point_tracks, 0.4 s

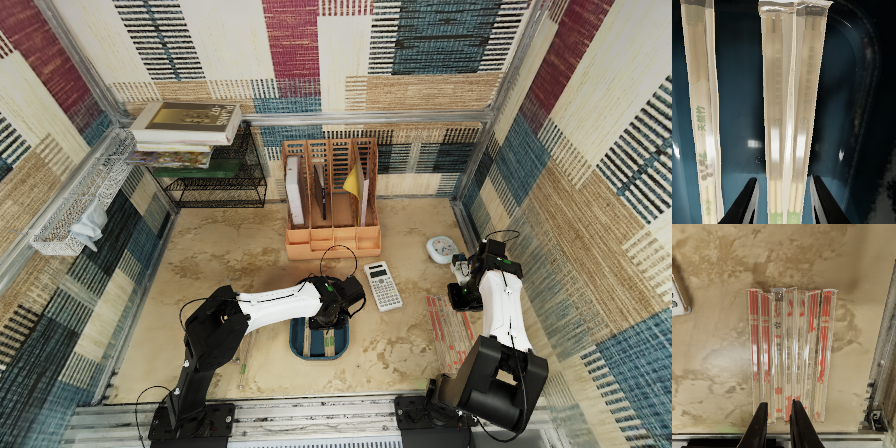R 336 221 831, 0 51 86, 100 -3 2, 18. L -25 291 903, -2 49 87, 100 -7 6, 36. Camera 915, -1 -63 -77
0: (476.6, 290.7, 0.728)
1: (452.1, 305.0, 0.831)
2: (466.0, 304.5, 0.832)
10: (327.1, 312.5, 0.799)
11: (336.9, 321.3, 0.905)
12: (318.0, 323.0, 0.902)

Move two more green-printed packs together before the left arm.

0: (476.7, 290.5, 0.728)
1: (452.2, 304.7, 0.831)
2: (466.0, 304.2, 0.832)
10: (327.3, 314.0, 0.804)
11: (337.0, 322.8, 0.910)
12: (318.5, 324.4, 0.907)
